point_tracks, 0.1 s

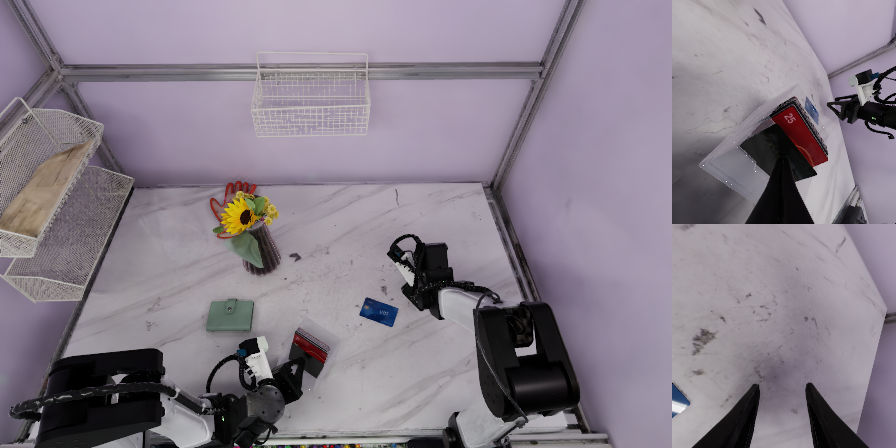R 210 140 958, 5 2 100, 72 -69 -2, 44. L -79 298 834, 46 -34 82, 64 -51 -58, 0. Camera 882, 0 -63 -78
0: (430.8, 288.2, 0.839)
1: (411.9, 290.1, 0.959)
2: (430.8, 272.1, 0.958)
10: (264.9, 404.0, 0.736)
11: (302.0, 362.2, 0.828)
12: (296.5, 365.0, 0.840)

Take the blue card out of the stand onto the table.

0: (422.3, 285.3, 0.822)
1: (404.8, 290.2, 0.943)
2: (432.0, 275.5, 0.938)
10: (264.1, 405.3, 0.740)
11: (301.5, 365.4, 0.834)
12: (295.8, 368.0, 0.845)
